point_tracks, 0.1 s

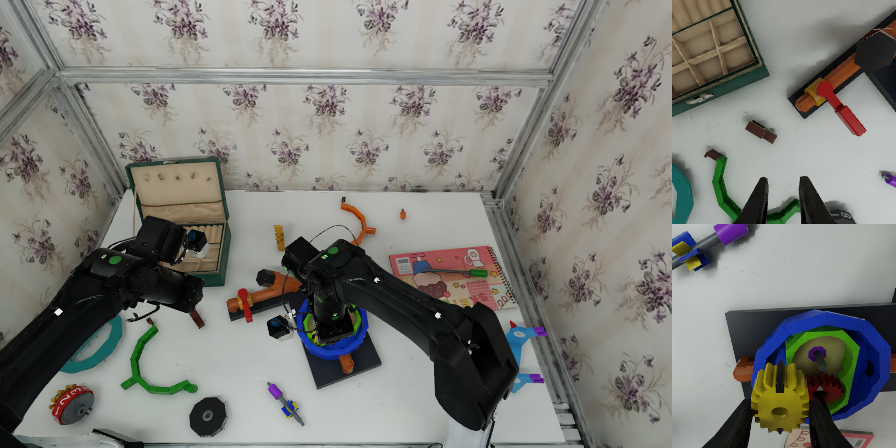R -16 215 794, -5 63 78, -29 -75 59, 39. L -290 142 791, 8 30 95, 95 26 -17, 22. Camera 867, 2 -65 -76
0: (330.3, 302.3, 0.701)
1: (332.3, 344.2, 0.777)
2: (324.0, 317.3, 0.812)
10: (162.0, 285.3, 0.678)
11: (201.1, 297.5, 0.788)
12: (182.8, 291.5, 0.795)

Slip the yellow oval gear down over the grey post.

0: (324.8, 292.4, 0.718)
1: (327.9, 324.5, 0.807)
2: (324.9, 316.0, 0.819)
10: (161.8, 285.2, 0.678)
11: (201.1, 297.5, 0.788)
12: (182.8, 291.5, 0.795)
